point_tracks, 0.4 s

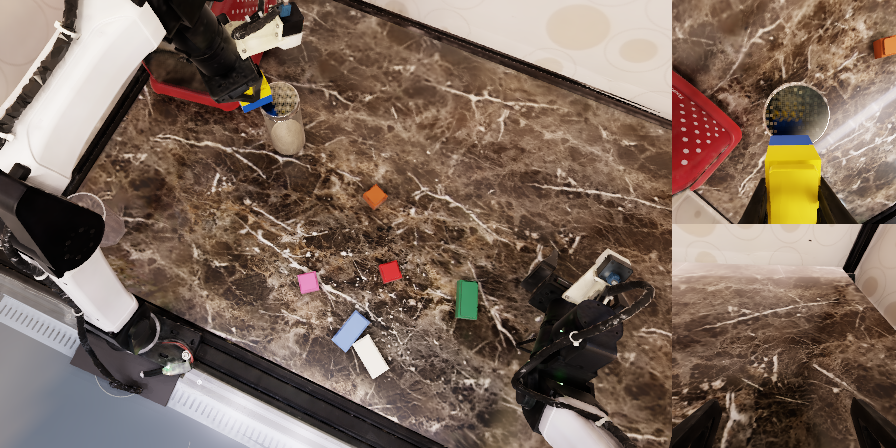R 396 78 702, 55 -60 58, 82 51 -24, 95. L -131 -201 636, 21 14 97, 45 87 -22, 31. Camera 771, -1 -25 -97
0: (563.9, 327.4, 0.632)
1: (548.4, 253.6, 0.716)
2: (616.9, 292.2, 0.688)
10: (205.8, 41.8, 0.520)
11: (253.7, 100.5, 0.631)
12: (239.7, 72.7, 0.642)

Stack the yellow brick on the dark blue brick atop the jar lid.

0: (563.9, 327.4, 0.632)
1: (548.5, 253.5, 0.716)
2: (617.0, 292.1, 0.688)
10: (203.8, 39.9, 0.511)
11: (251.2, 90.6, 0.624)
12: (245.8, 79.6, 0.629)
